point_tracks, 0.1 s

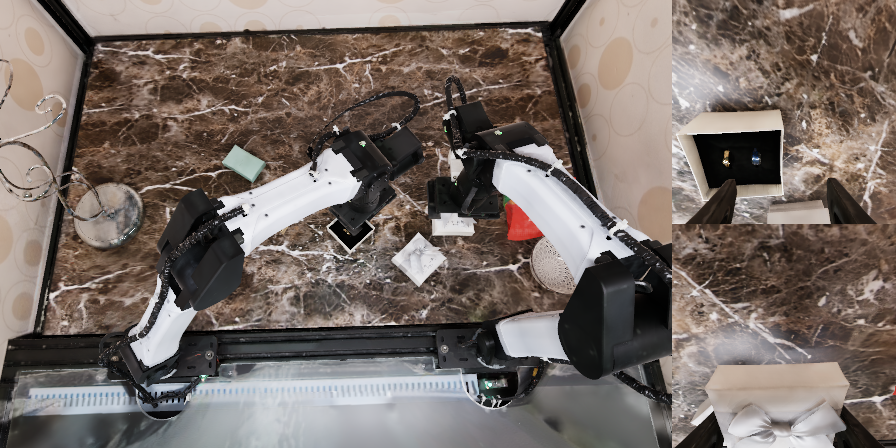R 221 -23 757, 2 31 95, 100 1 -2, 75. L 53 -23 789, 7 26 96, 73 -67 13, 62. Camera 811, -1 -30 -95
0: (473.1, 186.3, 0.643)
1: (428.2, 211.7, 0.758)
2: (478.9, 212.2, 0.756)
10: (362.5, 191.7, 0.674)
11: (378.0, 198.5, 0.794)
12: (347.8, 226.4, 0.784)

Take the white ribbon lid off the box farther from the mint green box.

0: (473.1, 186.2, 0.643)
1: (428.9, 211.7, 0.758)
2: (478.1, 212.1, 0.756)
10: (358.0, 193.8, 0.675)
11: (368.8, 204.7, 0.797)
12: (341.6, 230.1, 0.781)
